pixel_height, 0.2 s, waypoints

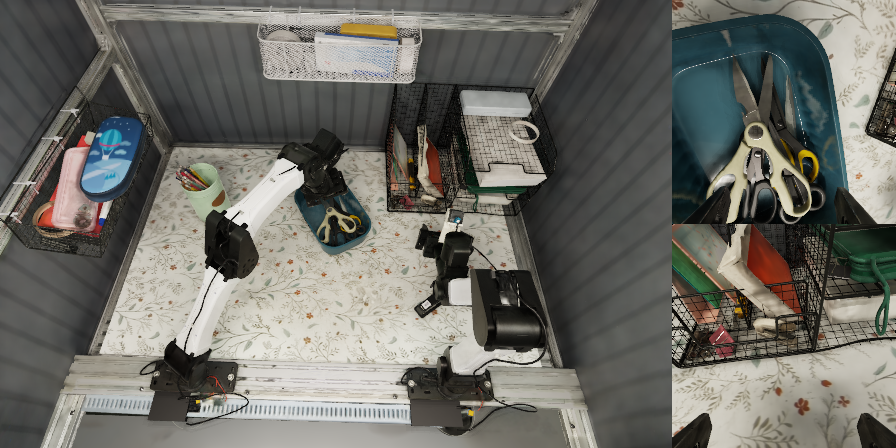R 292 883 532, 11 39 92, 99 6 -15, 90. L -15 843 623, 26 93 28, 92 -32 21, 66. Camera 963, 0 85 53, 100 0 0

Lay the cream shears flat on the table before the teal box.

L331200112495500501499
